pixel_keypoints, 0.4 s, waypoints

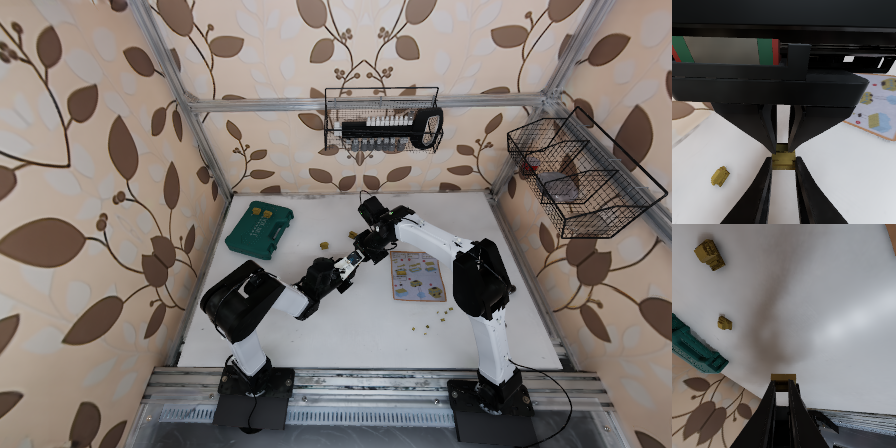R 75 110 911, -37 52 76, 61 76 -22, 13. L 53 129 908, 62 -31 72, 63 75 -22, 25. Camera 881, -4 -63 -78

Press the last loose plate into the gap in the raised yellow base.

R542524495521548492525555495 L492587505517567512513560506
